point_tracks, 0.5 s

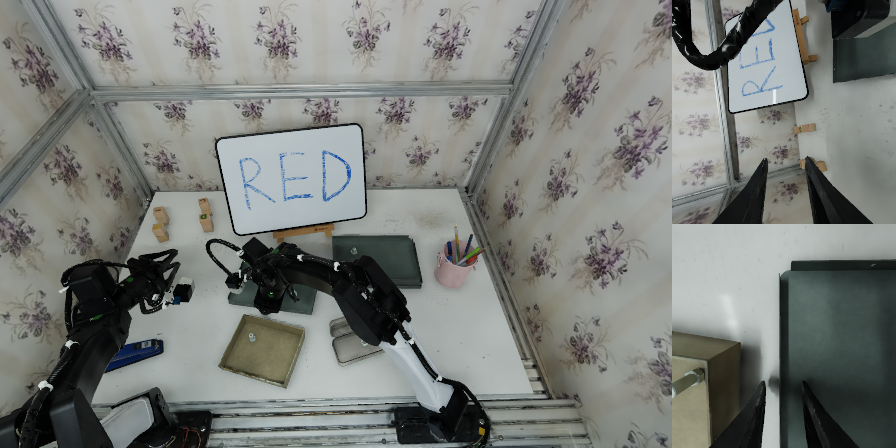R -189 219 921, -32 59 74, 15 -74 66, 33. L -387 84 811, 39 -49 78, -9 82 56, 34. Camera 863, 0 -65 -76
0: (274.3, 284.4, 0.832)
1: (263.3, 313.8, 0.903)
2: (268.9, 296.4, 0.938)
10: (130.2, 291.9, 0.717)
11: (175.4, 267.8, 0.826)
12: (171.5, 250.5, 0.796)

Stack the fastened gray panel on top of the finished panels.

0: (275.0, 284.8, 0.837)
1: (266.1, 308.5, 0.920)
2: (268.2, 301.9, 0.933)
10: (130.2, 291.8, 0.717)
11: (175.4, 267.8, 0.826)
12: (171.5, 250.5, 0.796)
